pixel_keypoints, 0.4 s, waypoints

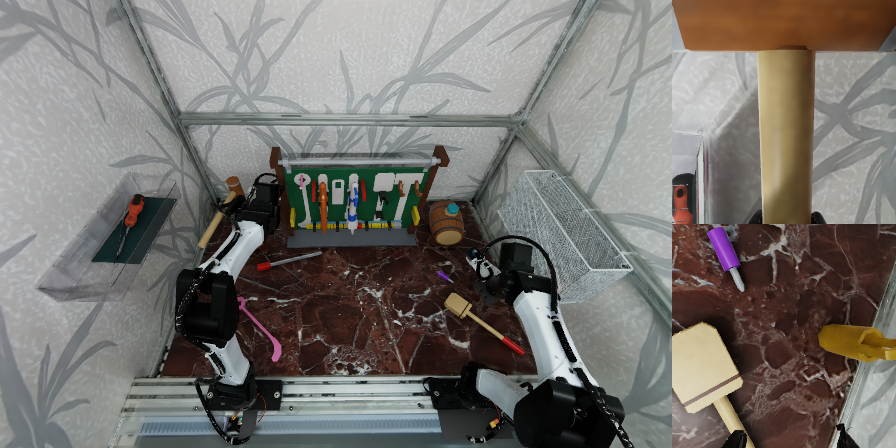R 445 184 807, 20 22 95, 87 -50 -7, 43. L -339 -40 825, -89 -15 44, 24 65 72, 19. Camera 883, 1 -64 -77

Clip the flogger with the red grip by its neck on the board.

R669622485646640471658620487 L418489504391484496387477512
